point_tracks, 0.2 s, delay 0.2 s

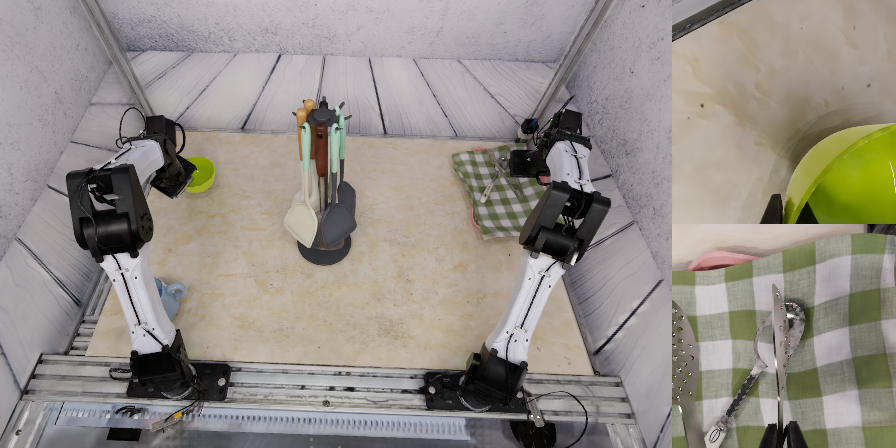R 498 -154 1020, -2 2 100, 100 2 2, 2. L -423 -103 1005, -16 23 96, 52 -81 28, 5. Camera 825, 2 -56 -83
0: (539.5, 160.2, 0.900)
1: (510.9, 168.4, 1.020)
2: (518.8, 168.7, 1.020)
10: (169.6, 170.3, 0.890)
11: (184.7, 182.8, 1.009)
12: (178.8, 189.9, 1.002)

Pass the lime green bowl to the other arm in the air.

0: (539.5, 160.2, 0.900)
1: (511.3, 168.5, 1.020)
2: (518.4, 168.6, 1.020)
10: (163.8, 159.7, 0.857)
11: (179.4, 174.4, 0.975)
12: (174.6, 180.3, 0.970)
